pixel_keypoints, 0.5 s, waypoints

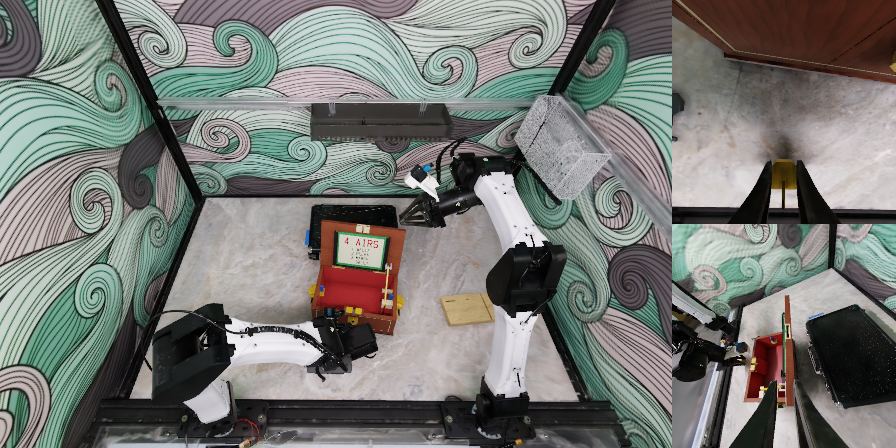R 171 -13 800, -88 34 34, 15 -48 87, 18. L -15 344 810, 0 44 90, 100 0 0, 25. Camera 871, 0 -65 -76

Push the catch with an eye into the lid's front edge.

R616466500568499496568486504 L487669439503659455494658460
